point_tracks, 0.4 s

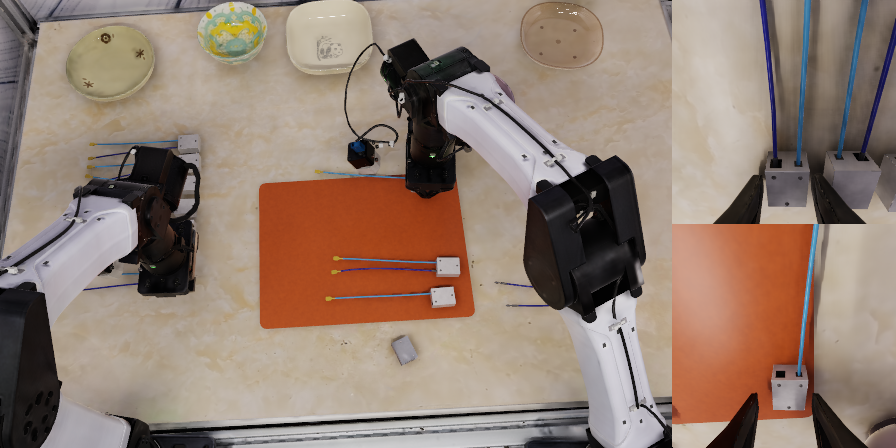R 137 -68 908, 6 39 92, 6 -92 38, 42. L -224 75 878, 4 38 92, -2 -92 38, 33. Camera 853, -4 -37 -93
0: (433.2, 137.9, 0.798)
1: (426.4, 197.6, 0.896)
2: (426.5, 161.1, 0.920)
10: (157.4, 247.4, 0.767)
11: (184.8, 258.3, 0.888)
12: (181.9, 293.0, 0.868)

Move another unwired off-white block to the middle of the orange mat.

0: (431.0, 141.2, 0.810)
1: (423.6, 198.8, 0.910)
2: (423.9, 162.1, 0.933)
10: (150.0, 239.3, 0.740)
11: (179.3, 251.9, 0.861)
12: (176.3, 286.9, 0.841)
